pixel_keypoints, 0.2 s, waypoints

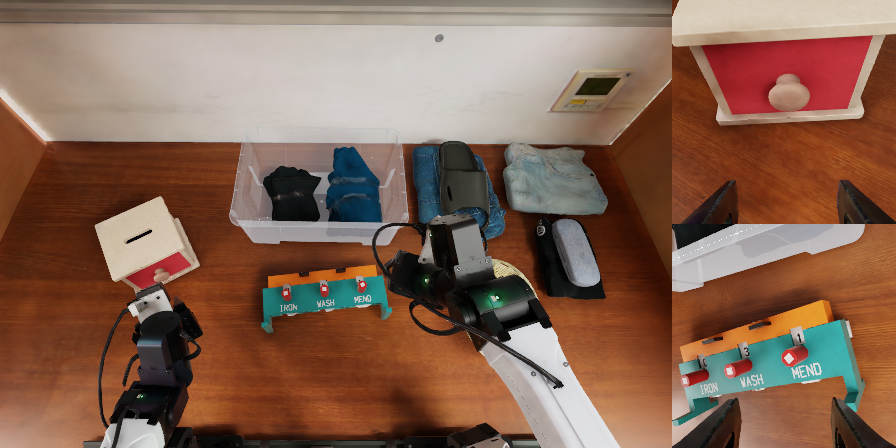R 109 86 647, -36 -1 93, 89 31 34, 40. L -338 166 729, -43 -41 80, 87 -41 26, 46. Camera 820, 1 -47 -88

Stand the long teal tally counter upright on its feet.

R532524600494552579517579545 L334679488342606484312629487
